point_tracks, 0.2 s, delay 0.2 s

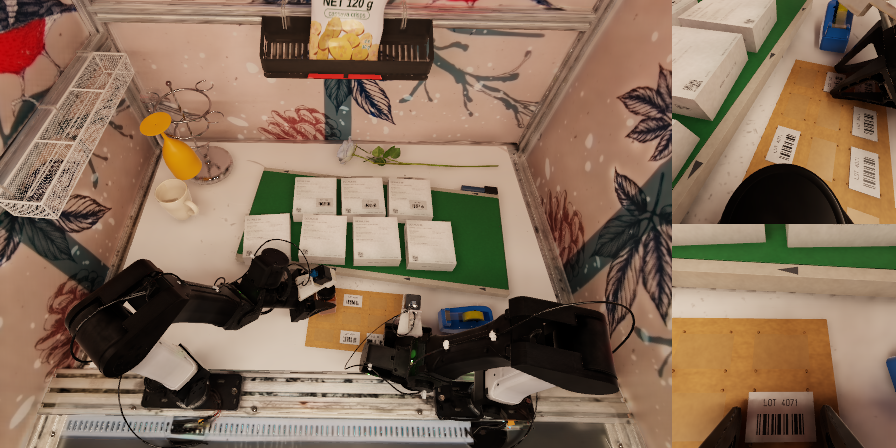R 158 238 885, 7 -25 97, 100 8 -5, 54. L -18 167 870, 83 14 54, 21 83 -52, 42. Camera 886, 1 -54 -84
0: (409.6, 355.3, 0.769)
1: (387.7, 324.0, 0.886)
2: (419.3, 326.9, 0.883)
10: (280.9, 294.6, 0.804)
11: (330.9, 309.1, 0.853)
12: (325.5, 284.1, 0.886)

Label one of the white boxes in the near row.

0: (409.6, 355.3, 0.769)
1: (391.5, 324.3, 0.886)
2: (415.5, 326.6, 0.883)
10: (281.0, 294.3, 0.805)
11: (328.7, 300.8, 0.866)
12: (326.9, 292.7, 0.877)
